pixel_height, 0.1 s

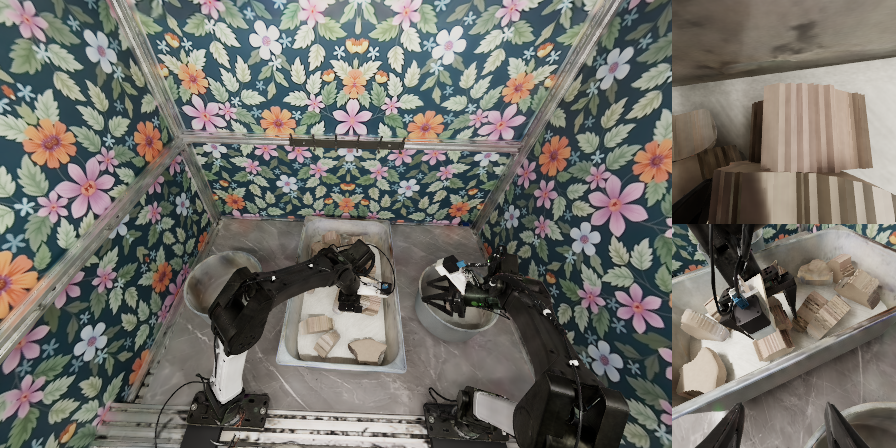R 264 646 365, -80 49 35, 47 13 88, 53. L 82 760 414, 35 93 13, -17 20 -97, 91. Camera 865, 1 72 69, 100 -1 0

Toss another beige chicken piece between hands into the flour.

R430292219500500500501 L360296103500500499501
